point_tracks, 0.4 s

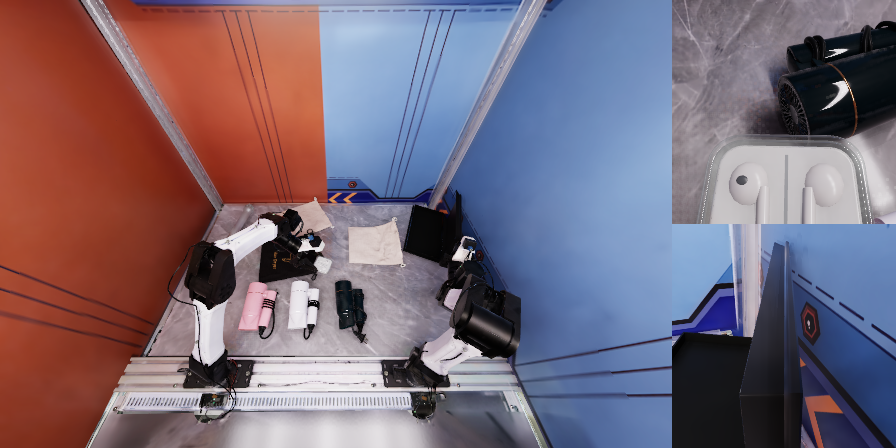R 461 88 775, 37 -65 66, 93 25 -27, 5. L -69 145 765, 75 61 25, -32 67 -67, 57. Camera 793, -1 -65 -76
0: (457.5, 272.5, 0.696)
1: (453.2, 246.1, 0.778)
2: (460.4, 248.0, 0.772)
10: (292.0, 243.8, 0.736)
11: (313.6, 270.9, 0.739)
12: (321.5, 254.6, 0.791)

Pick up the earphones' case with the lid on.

0: (464.7, 273.5, 0.693)
1: (460.6, 247.9, 0.777)
2: (466.0, 250.0, 0.773)
10: (292.4, 240.8, 0.731)
11: (316.0, 266.0, 0.736)
12: (322.9, 251.3, 0.778)
